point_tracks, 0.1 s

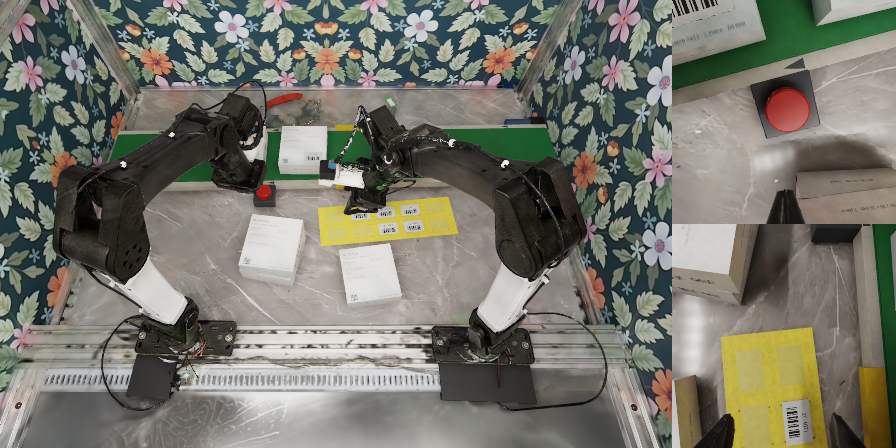R 30 -55 864, -51 37 78, 2 -90 44, 53. L -192 -80 882, 9 33 94, 97 19 -16, 0. Camera 838, -1 -48 -88
0: (382.5, 173.7, 0.770)
1: (349.6, 214.0, 0.848)
2: (349.9, 184.9, 0.880)
10: (232.6, 162.9, 0.769)
11: (254.8, 189.1, 0.880)
12: (246.4, 187.5, 0.883)

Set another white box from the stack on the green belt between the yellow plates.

0: (365.1, 202.1, 0.744)
1: (322.6, 234.6, 0.814)
2: (327.5, 203.0, 0.845)
10: (206.2, 192.6, 0.721)
11: (242.4, 204.0, 0.834)
12: (233.9, 203.9, 0.839)
